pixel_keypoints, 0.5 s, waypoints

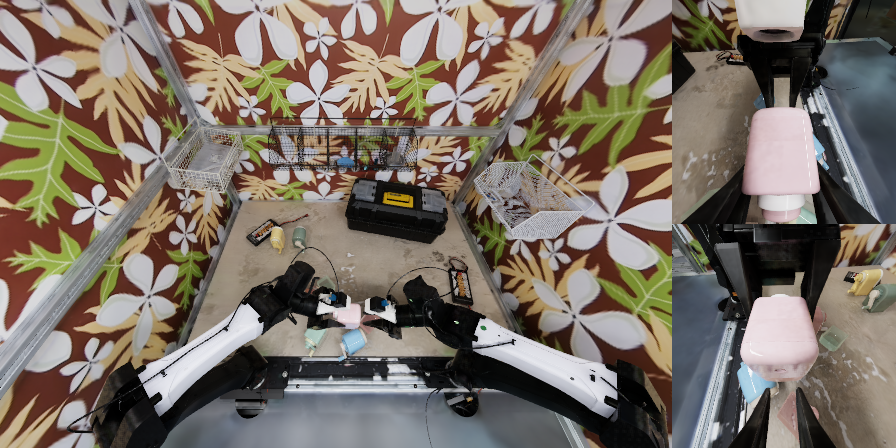R 91 277 614, -84 28 47, 10 -77 64, 26. L 16 260 604, 83 41 38, -9 78 -62, 54. Camera 795, 0 -63 -78

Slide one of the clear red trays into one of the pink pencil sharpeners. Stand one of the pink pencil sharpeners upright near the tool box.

R579639498540657508539638501 L468620502503644527504627485
